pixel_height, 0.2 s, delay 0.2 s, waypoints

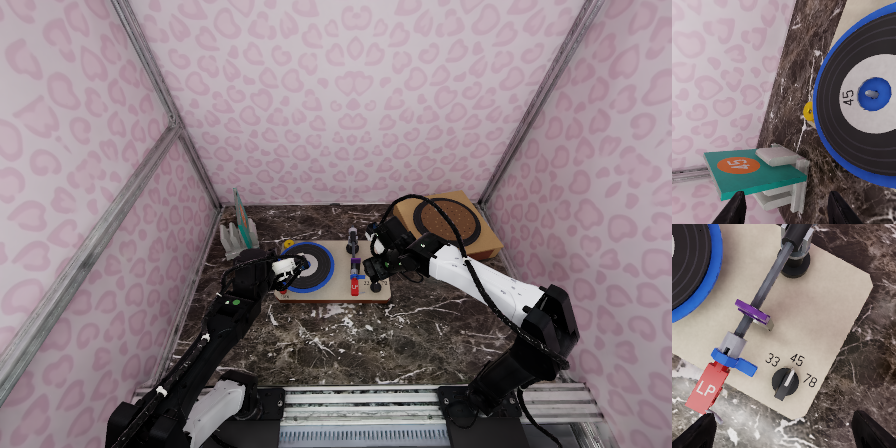R 121 710 440, -23 88 43, 88 0 48, 83. L -179 679 445, 11 49 86, 29 82 -50, 49. Camera 888, -1 76 65, 100 1 0

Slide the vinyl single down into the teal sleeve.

R355259168503502502501 L277255241525516520501
